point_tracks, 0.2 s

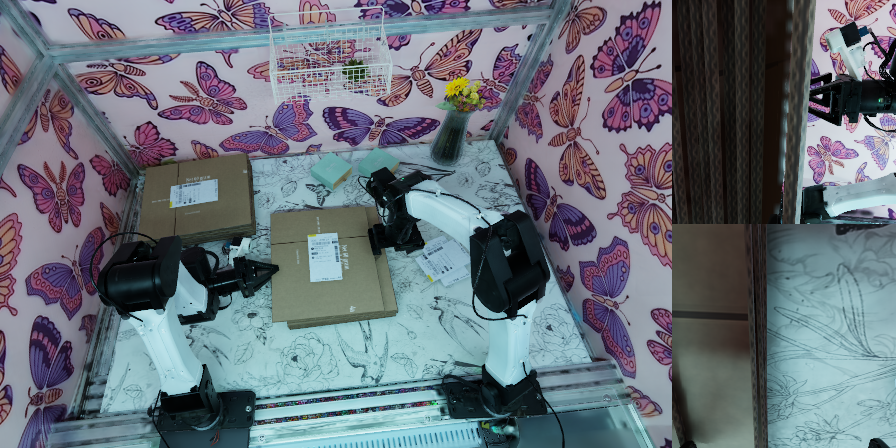R 141 71 905, 0 57 82, 99 -13 9, 78. L -150 113 891, 96 -22 19, 3 -57 -82, 7. Camera 876, -3 -53 -85
0: (399.2, 225.3, 0.806)
1: (373.2, 254.9, 0.901)
2: (411.3, 249.6, 0.909)
10: (225.7, 282.1, 0.867)
11: (274.6, 267.3, 0.879)
12: (275.7, 272.5, 0.902)

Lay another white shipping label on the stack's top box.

0: (407.1, 216.8, 0.782)
1: (380.0, 250.8, 0.873)
2: (417.2, 238.9, 0.892)
10: (224.3, 281.7, 0.865)
11: (273.4, 267.6, 0.878)
12: (274.3, 271.2, 0.895)
